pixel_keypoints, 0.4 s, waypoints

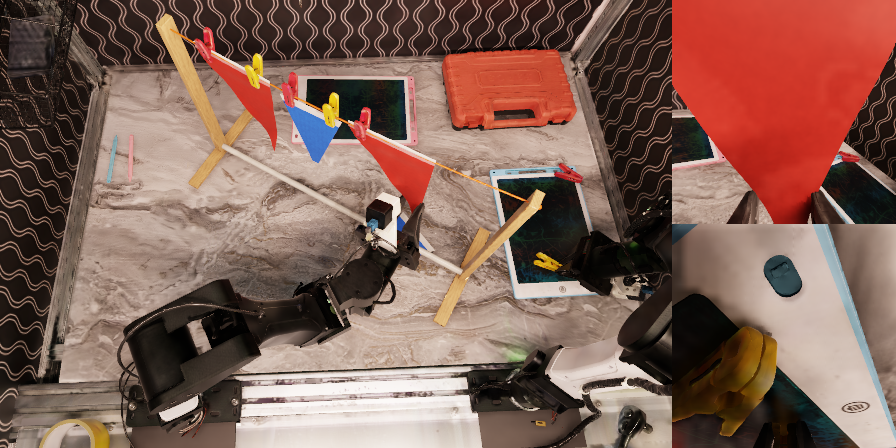R 444 86 870, -30 21 93, -45 83 -33, 14. L 123 -27 739, 51 -81 30, 82 35 -44, 32. Camera 866, -1 -37 -93

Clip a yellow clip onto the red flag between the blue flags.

R790542457734549461731563466 L539566500586482502562469498
